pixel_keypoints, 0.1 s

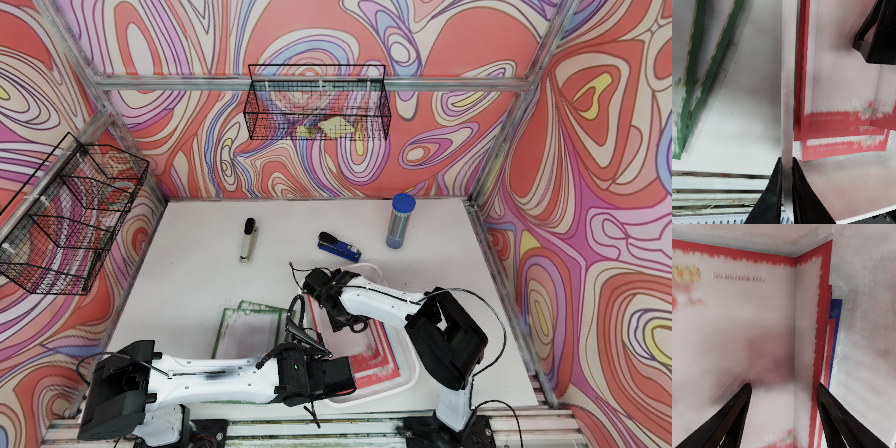R 49 251 887, 22 39 89, 93 -36 -7, 68. L -44 362 758, 11 37 92, 94 -34 2, 9. Camera 883, 0 -64 -77

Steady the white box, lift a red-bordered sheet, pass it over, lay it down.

R507634501509650501535634492 L471737500485728500478733500
